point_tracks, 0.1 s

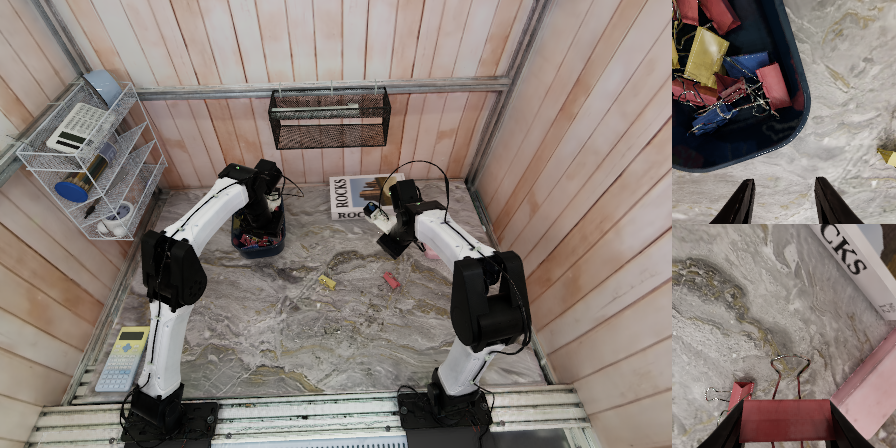R 157 51 914, -8 28 96, 68 -69 26, 50. L -188 36 929, 7 56 83, 98 12 -16, 41. Camera 857, -2 -64 -77
0: (404.8, 230.9, 0.799)
1: (384.5, 251.3, 0.905)
2: (400.6, 233.5, 0.923)
10: (258.1, 211.7, 0.829)
11: (279.7, 238.1, 0.924)
12: (259.2, 235.4, 0.934)

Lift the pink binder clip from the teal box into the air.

0: (411.3, 235.4, 0.815)
1: (397.4, 264.8, 0.904)
2: (409.1, 249.8, 0.928)
10: (257.8, 208.4, 0.843)
11: (275.9, 232.5, 0.946)
12: (255.8, 227.2, 0.953)
